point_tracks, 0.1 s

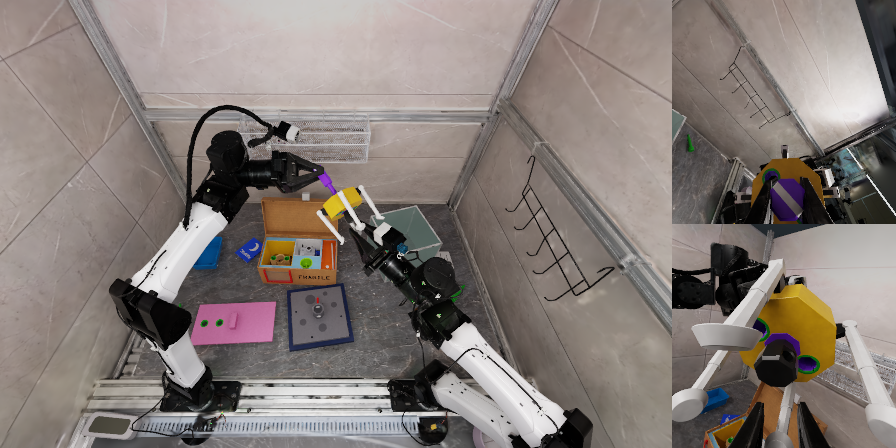R 49 12 608, -68 -70 23, 74 -62 27, 24. L -41 -112 605, 100 -1 -4, -4 -16 -99, 18. Camera 905, 1 -65 -76
0: (398.5, 270.0, 0.579)
1: (351.3, 235.9, 0.602)
2: (365.5, 223.3, 0.613)
10: (262.9, 173.8, 0.610)
11: (316.4, 169.6, 0.586)
12: (318.3, 175.6, 0.624)

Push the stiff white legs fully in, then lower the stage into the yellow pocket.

0: (394.4, 272.7, 0.611)
1: (348.2, 241.3, 0.629)
2: (365.0, 226.4, 0.643)
10: (263.7, 174.5, 0.615)
11: (317.3, 171.8, 0.602)
12: (318.2, 175.3, 0.622)
